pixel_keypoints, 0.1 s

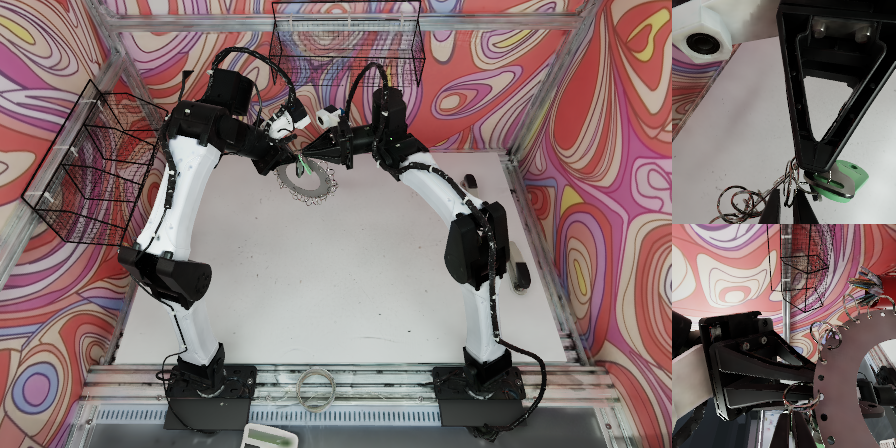R -57 -153 789, -97 23 -11, 4 56 83, 2. L -98 -143 796, 57 10 82, 48 77 -42, 7. Camera 937, -2 -56 -83

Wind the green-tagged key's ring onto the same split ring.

R527374501472388505473395498 L409373489458404486451387489
